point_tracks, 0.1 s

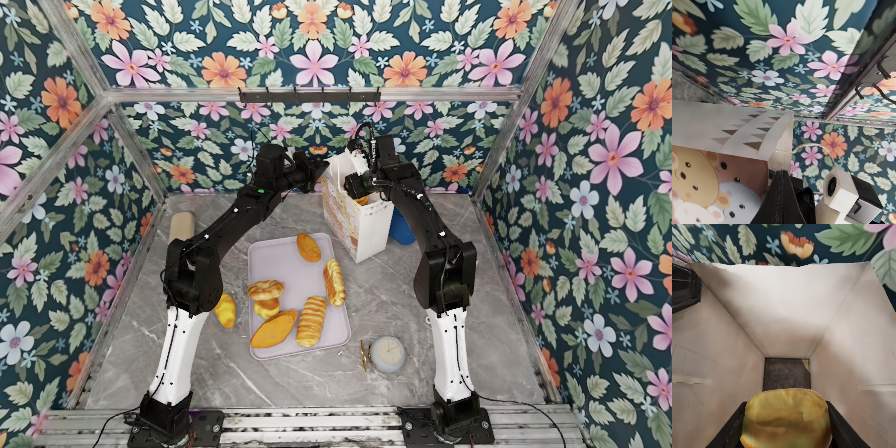R 54 -117 959, -40 -4 92, 85 -40 35, 52. L -32 -169 940, 75 -40 53, 13 -69 -71, 0. Camera 893, 0 -63 -77
0: (375.9, 180.1, 0.849)
1: (344.4, 187.9, 0.947)
2: (365.0, 179.1, 0.972)
10: (289.5, 177.8, 0.877)
11: (325.0, 161.1, 0.933)
12: (324.3, 167.0, 0.947)

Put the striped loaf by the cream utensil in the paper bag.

0: (371.2, 183.2, 0.872)
1: (343.2, 193.1, 0.973)
2: (361.4, 184.8, 0.995)
10: (290.4, 179.5, 0.883)
11: (325.8, 163.8, 0.941)
12: (325.0, 169.6, 0.954)
